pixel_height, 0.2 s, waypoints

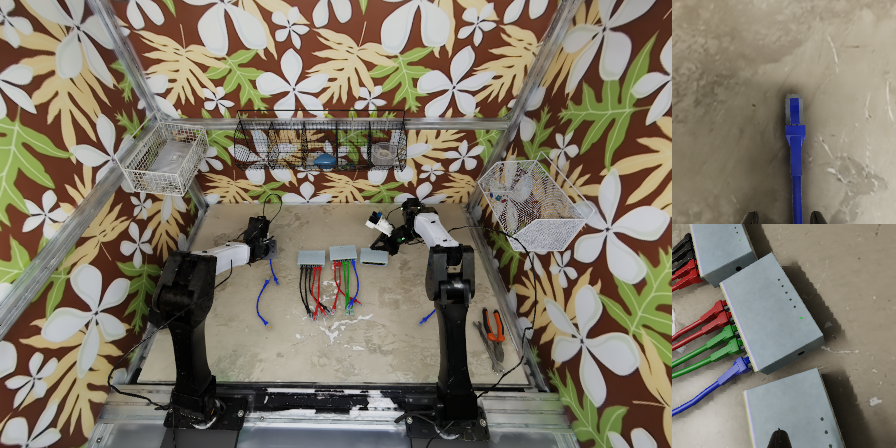R 119 816 591, -73 68 7, 33 26 91, 0. L -271 849 610, -5 81 59, 100 2 5, 24. Camera 886, -1 76 65, 100 2 0

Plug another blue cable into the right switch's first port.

R374247069500501499500 L267245049508499498501
